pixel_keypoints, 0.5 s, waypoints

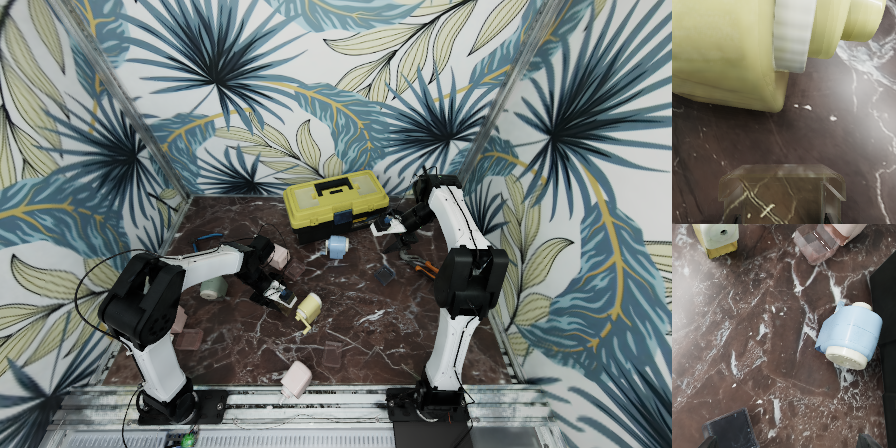R 135 49 751, -65 53 55, -32 -84 43, 68. L -167 249 796, 47 72 51, -50 70 -51, 40. Camera 801, 1 -62 -78

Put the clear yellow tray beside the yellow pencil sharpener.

R578492498553547497540504502 L422588496444628503449619478
